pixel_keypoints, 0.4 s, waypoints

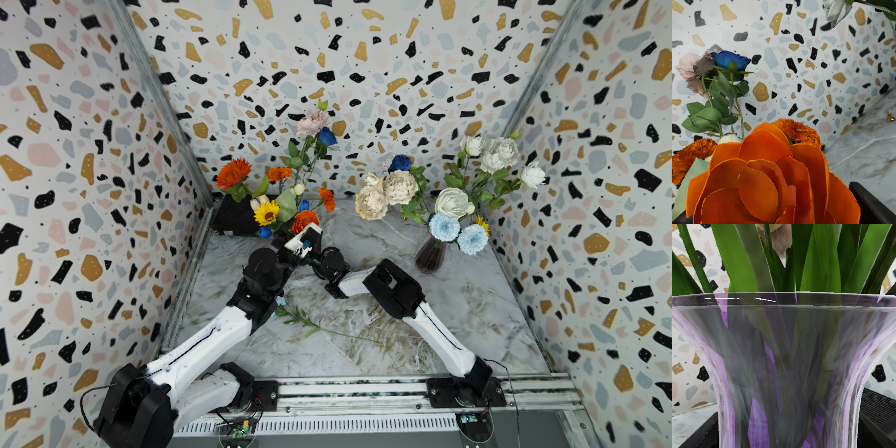R -161 44 919, -78 -62 8, 55 -63 54, 75. L -75 6 723, 42 -74 53, 77 60 22, 73. Camera 881, 1 -64 -76

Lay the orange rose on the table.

R480553500444532503460507497 L448557493485515491458483490
